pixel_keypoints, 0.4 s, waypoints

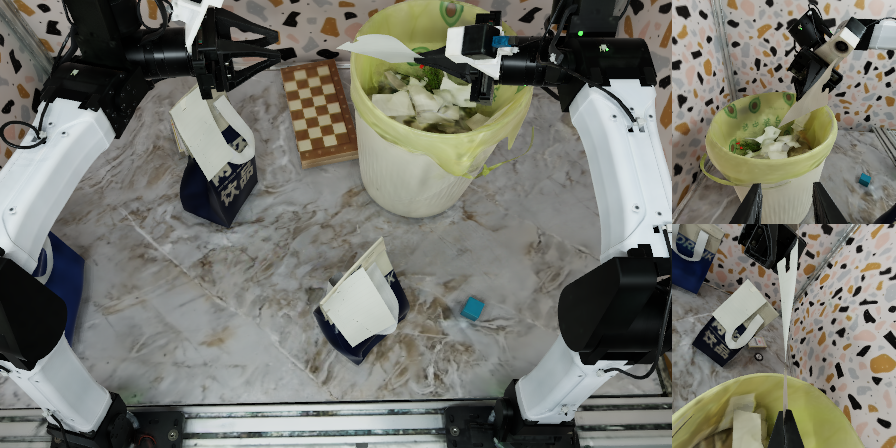R 113 -210 620, -94 -13 31, 9 -98 -15, 0. L -83 -220 603, 99 -10 12, 14 89 -44, 32. Camera 843, -1 -42 -91

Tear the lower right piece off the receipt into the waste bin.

R688258500587264500589245501 L368223520464247499465198493
